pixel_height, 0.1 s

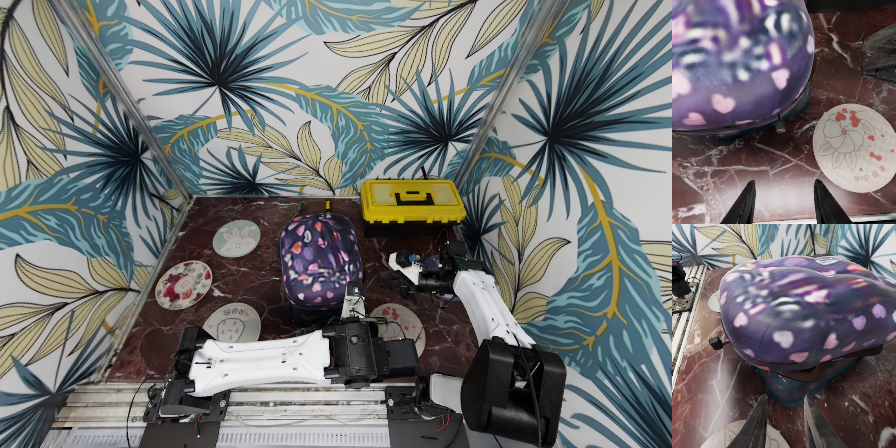R 140 624 300, -87 43 23, 27 2 96, 27. L 43 601 184, 2 77 64, 100 1 -5, 40. Camera 799, 1 78 62, 100 -1 0

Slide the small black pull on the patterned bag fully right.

R384281175500500500501 L349320197500497500501
